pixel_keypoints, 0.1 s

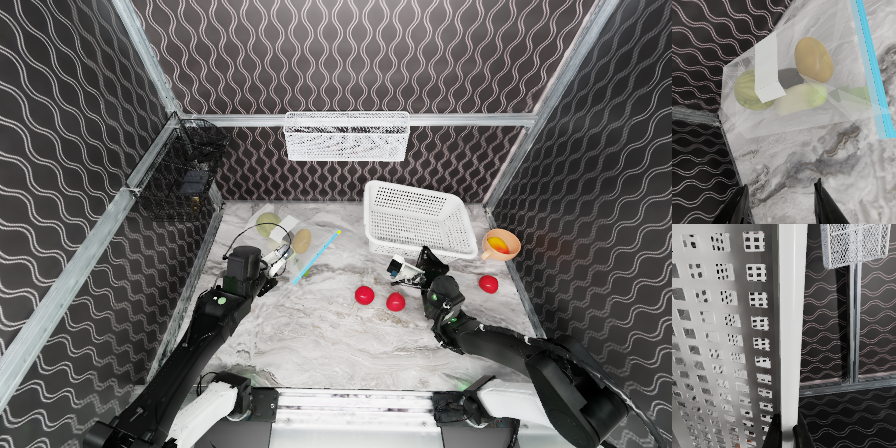R 256 78 804, 6 -75 66, 18 -64 -75, 8. L -199 109 778, 2 -24 97, 63 76 18, 40. Camera 884, -1 -64 -77

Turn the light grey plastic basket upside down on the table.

R601590466590535464595530474 L415587500437572501421544499
